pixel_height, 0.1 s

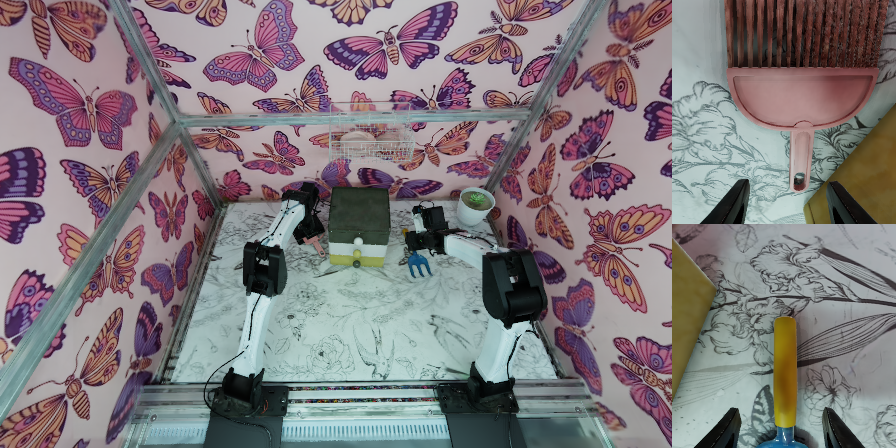R 275 830 596, -11 81 58, 98 -1 19, 57. L -107 834 608, 7 99 14, 87 -13 47, 51. Camera 898, -1 78 63, 100 2 0

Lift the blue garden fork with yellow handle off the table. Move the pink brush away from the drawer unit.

R414241052504500501499 L313240046502500500499
